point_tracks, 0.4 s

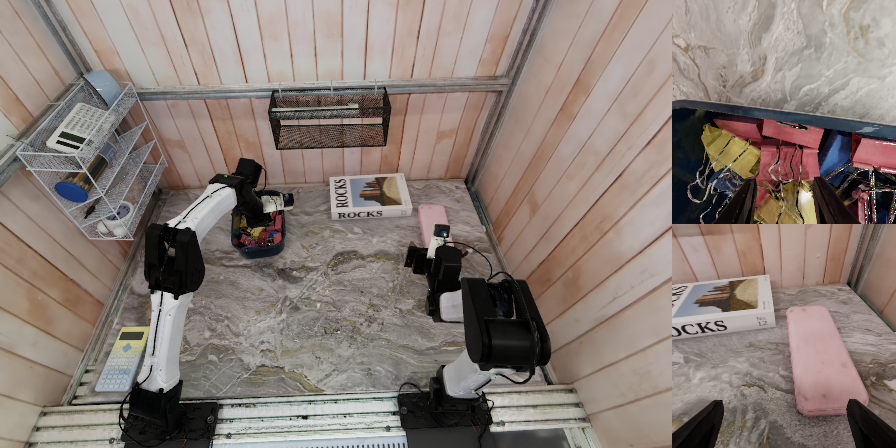R 261 64 927, 7 -50 87, 100 8 -3, 89. L -219 -20 1043, 20 30 93, 22 91 -34, 39. Camera 857, -2 -64 -77
0: (437.4, 273.4, 0.823)
1: (409.5, 245.1, 0.929)
2: (448.3, 248.3, 0.925)
10: (250.0, 204.2, 0.931)
11: (268.2, 226.2, 1.033)
12: (265.4, 209.4, 1.053)

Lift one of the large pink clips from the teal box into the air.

0: (437.4, 273.4, 0.823)
1: (409.5, 245.1, 0.928)
2: (448.3, 248.2, 0.925)
10: (252.3, 205.5, 0.944)
11: (270.0, 226.6, 1.047)
12: (267.2, 210.3, 1.066)
